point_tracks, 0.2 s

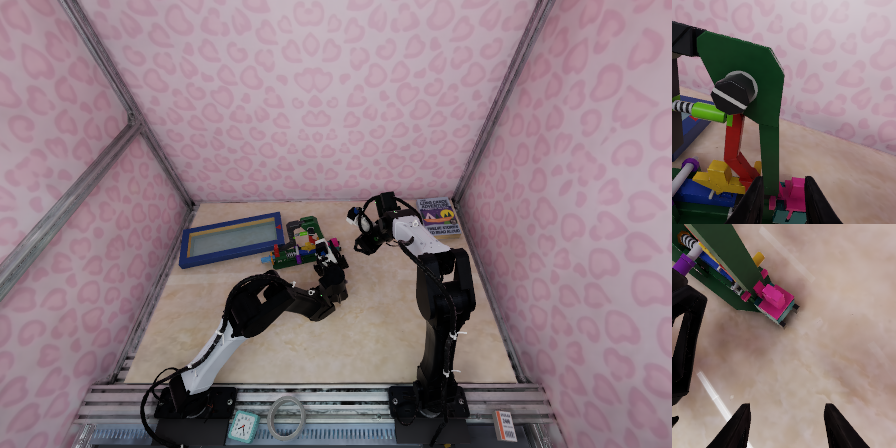R 87 65 954, -44 32 84, 62 -57 54, 53. L -31 73 950, -21 -76 62, 94 -33 -8, 30. Camera 884, -2 -64 -77
0: (382.0, 232.9, 0.853)
1: (355.5, 249.9, 0.934)
2: (367.7, 236.8, 0.974)
10: (333.8, 276.6, 0.876)
11: (333.7, 243.2, 0.948)
12: (319.7, 248.0, 0.952)

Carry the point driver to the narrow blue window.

0: (382.0, 232.9, 0.853)
1: (355.4, 249.9, 0.934)
2: (367.7, 236.8, 0.974)
10: (332.1, 277.4, 0.884)
11: (330.8, 244.8, 0.958)
12: (317.3, 249.6, 0.961)
